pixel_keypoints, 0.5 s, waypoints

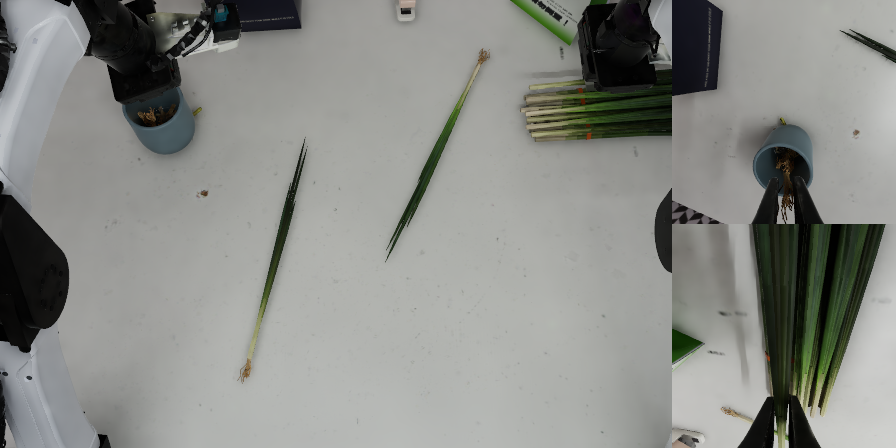R 317 -179 911, -1 25 97, 8 96 -25, 7. L -193 -172 856, 20 12 97, 26 95 -17, 12. Camera 876, -6 -35 -93

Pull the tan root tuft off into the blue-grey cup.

R787230527751289523754313524 L263202514302292512300260513
